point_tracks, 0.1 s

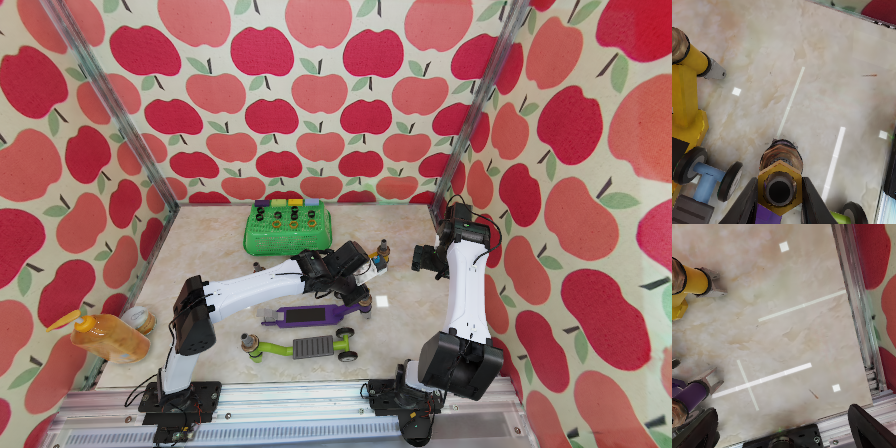R 270 131 765, 4 46 89, 96 23 -16, 88. L 77 189 782, 54 39 75, 39 68 -63, 30. Camera 879, 2 -66 -75
0: (447.0, 255.9, 0.659)
1: (413.9, 266.5, 0.774)
2: (453.5, 276.4, 0.756)
10: (341.1, 280.9, 0.692)
11: (367.3, 298.0, 0.766)
12: (359.4, 283.5, 0.797)

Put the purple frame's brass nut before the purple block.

0: (447.0, 255.9, 0.659)
1: (413.6, 266.4, 0.774)
2: (453.7, 276.4, 0.756)
10: (336.8, 271.6, 0.665)
11: (363.5, 287.9, 0.744)
12: (357.1, 276.5, 0.768)
